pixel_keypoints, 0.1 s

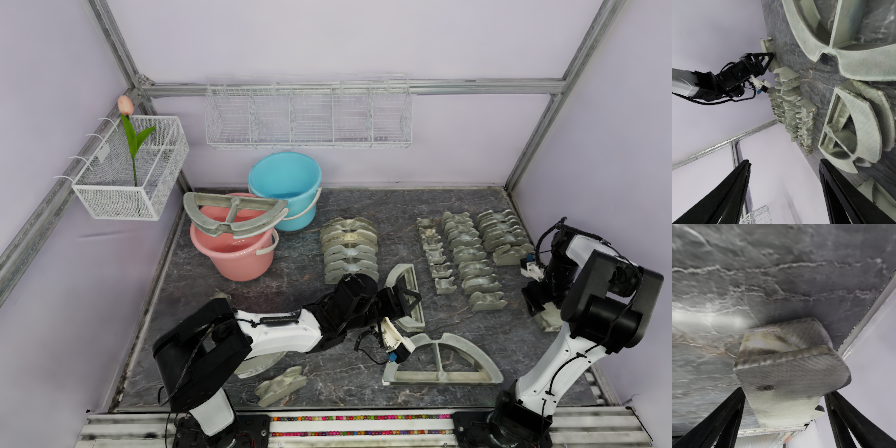R 555 224 899, 14 76 64, 97 -23 6, 75. L 166 182 786, 85 -4 53, -44 50 75, 66. Camera 864, 0 -64 -77

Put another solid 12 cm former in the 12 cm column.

R721580501693631501723619500 L530631500559627503583607497
